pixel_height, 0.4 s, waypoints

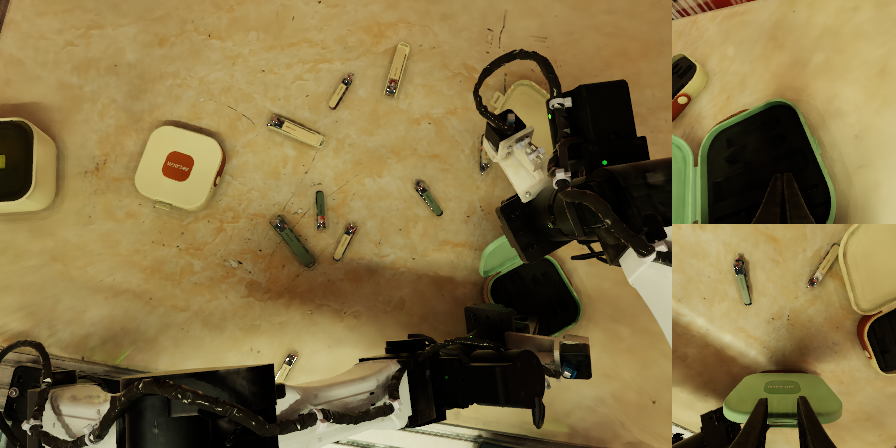R 218 634 122, -6 99 12, 88 -1 47, 21. L 254 739 1, 73 59 34, 16 34 -93, 0. Camera 767, 0 98 18, 100 0 0

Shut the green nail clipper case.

R546256142499497500497 L518324009499500506500
